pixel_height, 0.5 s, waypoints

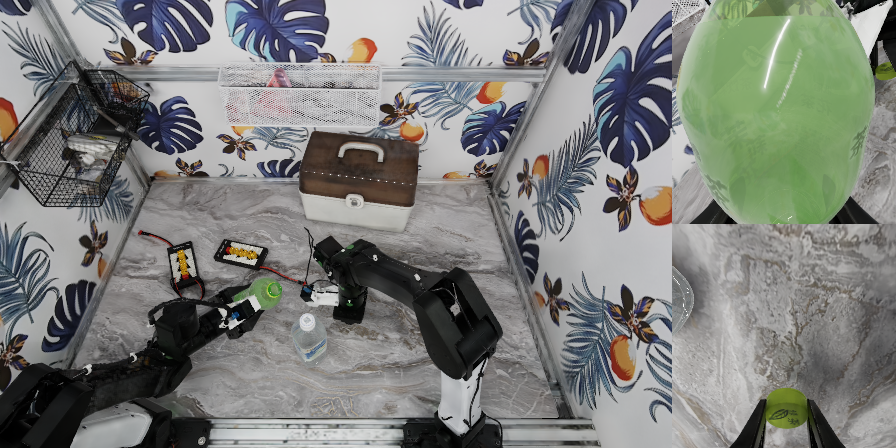R 36 838 384, 1 100 -1, 20 1 98, 29. L -181 767 394, 69 23 68, 49 54 -68, 57. Camera 885, 0 78 62, 100 0 0

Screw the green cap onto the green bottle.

R337273158525438511497 L256298118500500500460
